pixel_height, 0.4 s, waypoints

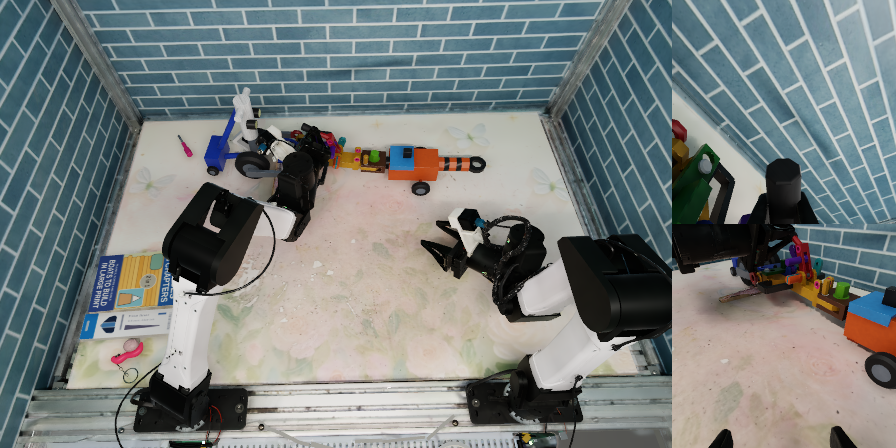R 195 754 422, -75 22 62, 63 0 77, 55. L -62 695 652, 10 1 99, 48 -88 -4, 16. Camera 833, -1 86 51, 100 1 0

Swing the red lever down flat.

R434234080500500500501 L308133136500501498484
